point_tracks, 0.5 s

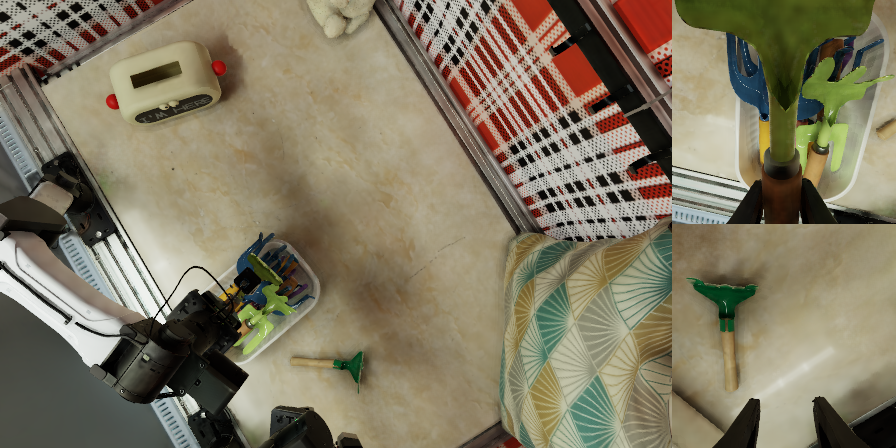R -51 354 748, 27 8 96, -6 100 -7, 36. L -192 149 724, 12 -9 99, 71 70 -2, 22. Camera 892, 0 -6 -100
0: (280.4, 453.2, 0.633)
1: (308.2, 407.5, 0.750)
2: (306.1, 439.9, 0.746)
10: (192.7, 335.2, 0.606)
11: (233.1, 319.5, 0.724)
12: (215.7, 302.2, 0.725)

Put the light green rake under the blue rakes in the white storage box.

0: (280.5, 453.3, 0.632)
1: (308.5, 407.2, 0.749)
2: (306.4, 440.2, 0.745)
10: (195.8, 338.5, 0.630)
11: (233.4, 318.2, 0.747)
12: (225.8, 309.8, 0.748)
